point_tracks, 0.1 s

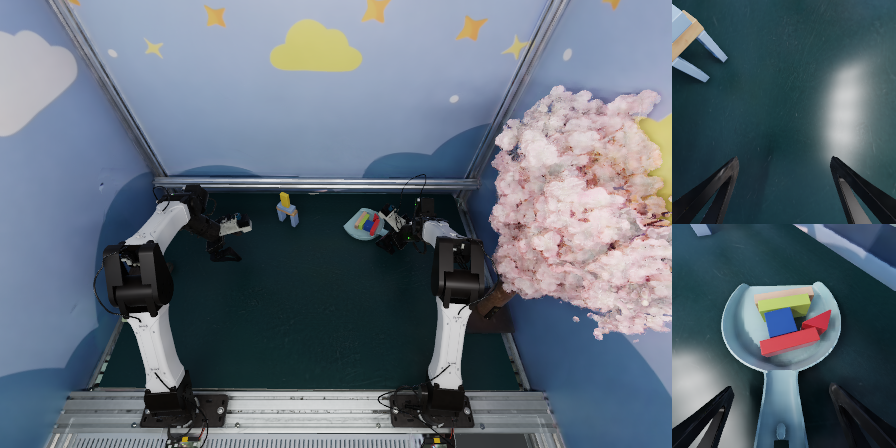R 181 40 1065, -54 10 84, 65 -59 49, 95. L -311 68 945, 51 46 73, 18 77 -61, 95. Camera 894, 1 -61 -79
0: (412.0, 232.7, 0.965)
1: (377.3, 245.2, 1.037)
2: (395.6, 225.6, 1.093)
10: (206.1, 228.5, 0.858)
11: (237.0, 260.9, 0.910)
12: (237.9, 231.0, 0.980)

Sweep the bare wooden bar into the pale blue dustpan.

0: (412.2, 232.4, 0.964)
1: (377.3, 244.9, 1.036)
2: (395.3, 224.9, 1.092)
10: (206.1, 228.5, 0.858)
11: (237.0, 261.0, 0.910)
12: (237.9, 231.0, 0.981)
